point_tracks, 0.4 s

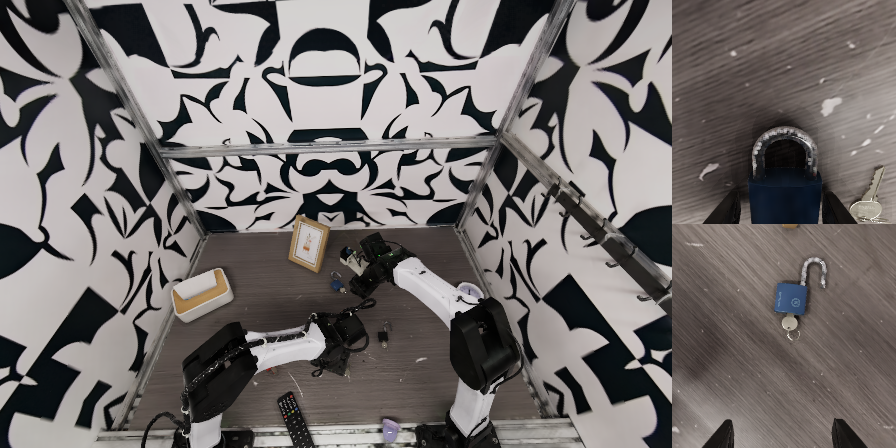R 74 193 846, -32 42 85, 67 -53 52, 57. L -14 417 795, 3 64 77, 95 23 -23, 50. Camera 877, -2 -70 -72
0: (376.0, 274.5, 0.745)
1: (351.4, 292.3, 0.826)
2: (366.4, 276.8, 0.866)
10: (329.6, 352.0, 0.703)
11: (342.5, 366.7, 0.787)
12: (320.5, 358.5, 0.803)

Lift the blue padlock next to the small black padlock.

0: (358.1, 269.4, 0.796)
1: (341.0, 289.9, 0.877)
2: (356.9, 276.1, 0.914)
10: (330.1, 348.1, 0.686)
11: (343.9, 363.1, 0.771)
12: (321.3, 354.9, 0.787)
